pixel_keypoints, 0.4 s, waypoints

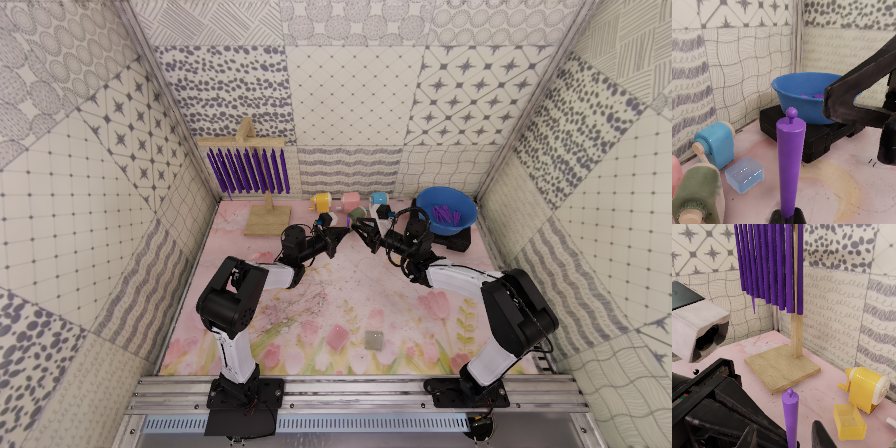R 66 1 820, -84 -41 36, 54 -64 54, 27. L 30 21 873, 84 -41 36, 55 64 -54, 4. Camera 881, 0 -63 -77

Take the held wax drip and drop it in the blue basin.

R545519531506503527515486531 L477535500510512503508507497
